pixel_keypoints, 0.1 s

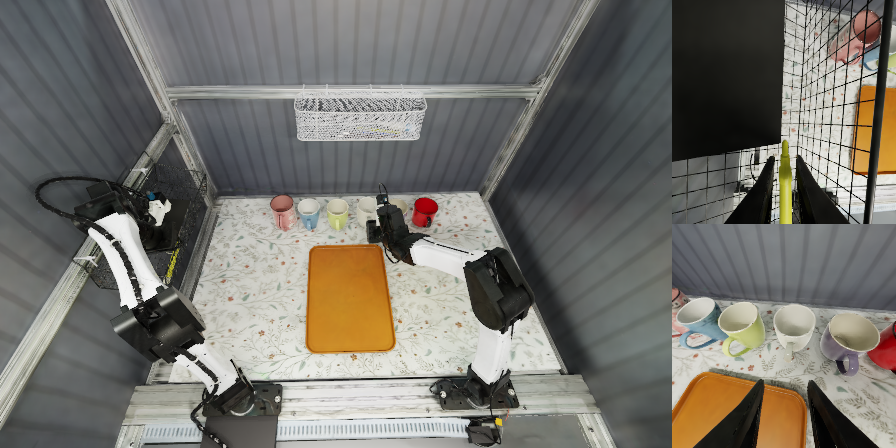R 132 1 974, -20 -28 94, 98 -12 17, 42. L -426 54 763, 8 27 96, 99 -16 -4, 19. Camera 901, -1 -63 -78

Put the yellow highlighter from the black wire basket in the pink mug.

R556525474531506468545500471 L308517509349532506332536506
